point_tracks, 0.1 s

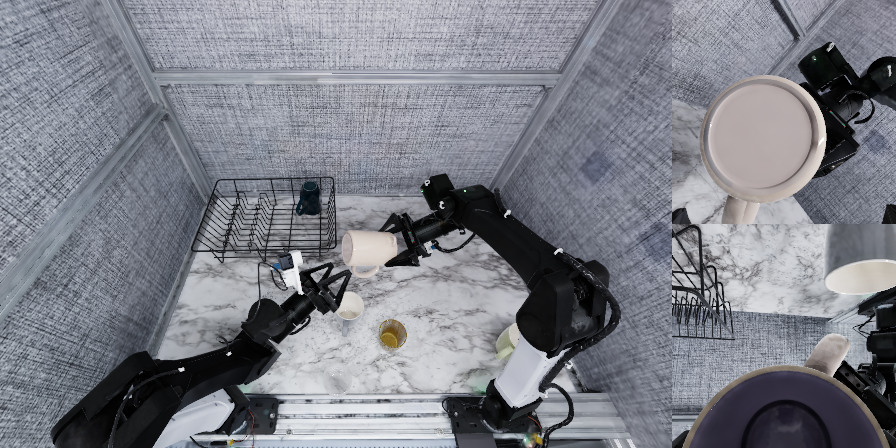R 124 62 680, -82 45 37, 17 79 -59, 84. L 1 109 620, 72 -63 30, 40 3 -92, 95. Camera 795, 0 -64 -77
0: (430.2, 227.5, 0.636)
1: (379.7, 232.0, 0.711)
2: (391.2, 266.9, 0.649)
10: (296.3, 309.0, 0.584)
11: (347.3, 276.5, 0.567)
12: (327.1, 267.0, 0.672)

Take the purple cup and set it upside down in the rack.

0: (431.1, 226.6, 0.627)
1: (380.4, 236.8, 0.680)
2: (387.9, 258.2, 0.642)
